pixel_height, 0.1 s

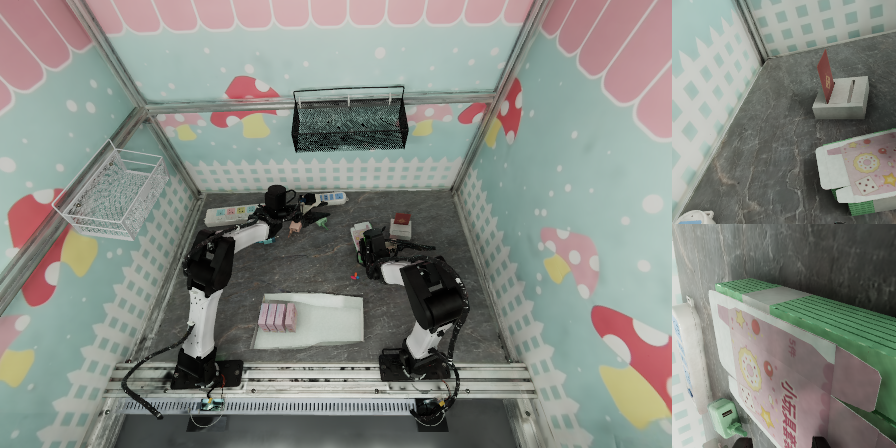R 87 869 558, -16 62 77, 12 79 -61, 25. L -58 766 643, 94 20 28, 20 33 -92, 34. Camera 922, -2 80 60, 100 2 0

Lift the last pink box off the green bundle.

R364245043504500501501 L335214119481494510501
